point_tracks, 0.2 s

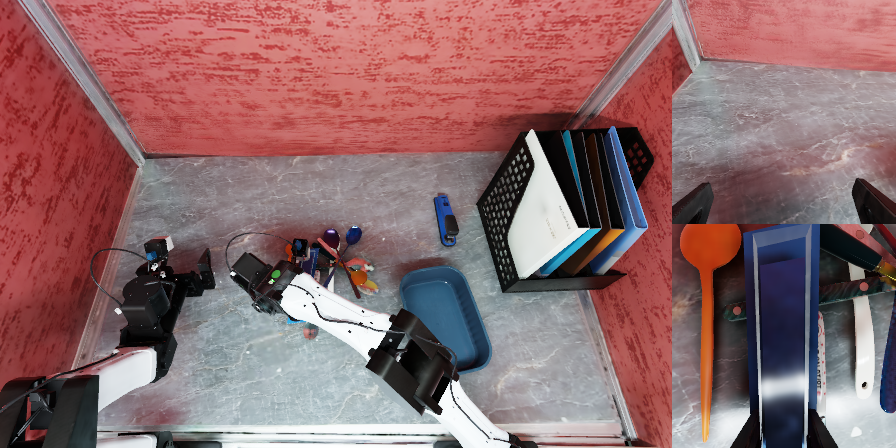R -79 157 864, 12 14 98, 99 10 -14, 26. L -328 69 829, -1 -66 75, 100 -6 -5, 90. Camera 871, 1 -48 -88
0: (288.1, 295.1, 0.746)
1: (291.3, 291.7, 0.868)
2: (311.1, 294.2, 0.861)
10: (167.8, 300.4, 0.739)
11: (210.4, 254.2, 0.827)
12: (161.1, 257.2, 0.832)

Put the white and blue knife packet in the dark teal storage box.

0: (287.5, 288.2, 0.696)
1: (292.1, 284.9, 0.815)
2: (301.2, 286.4, 0.814)
10: (167.7, 300.3, 0.739)
11: (210.4, 254.1, 0.827)
12: (161.1, 257.1, 0.832)
